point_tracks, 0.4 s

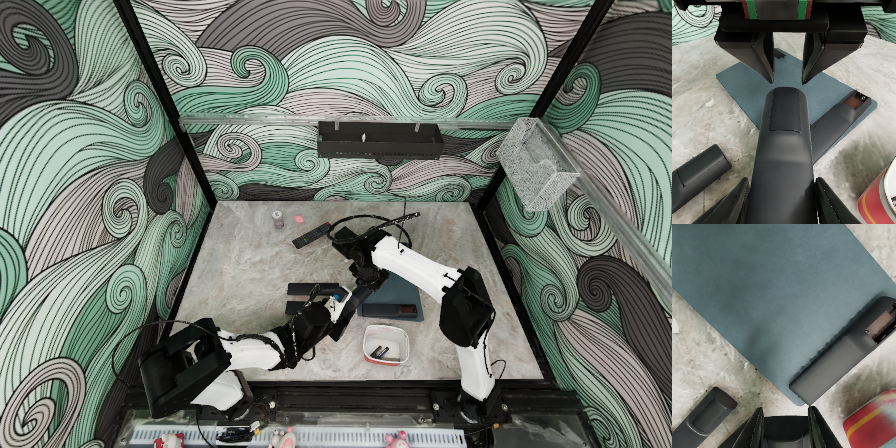R 107 174 879, 18 49 86, 70 54 -46, 32. L 27 246 843, 61 -22 76, 73 53 -43, 45. Camera 901, 2 -64 -77
0: (367.6, 267.0, 0.776)
1: (364.7, 275.7, 0.891)
2: (377.7, 286.6, 0.867)
10: (318.5, 328.2, 0.751)
11: (353.6, 315.3, 0.829)
12: (337.2, 300.8, 0.857)

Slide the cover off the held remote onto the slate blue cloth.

0: (365.7, 270.6, 0.779)
1: (362.9, 278.8, 0.894)
2: (375.7, 289.7, 0.870)
10: (318.0, 328.5, 0.752)
11: (347.0, 310.6, 0.840)
12: (342.0, 306.1, 0.849)
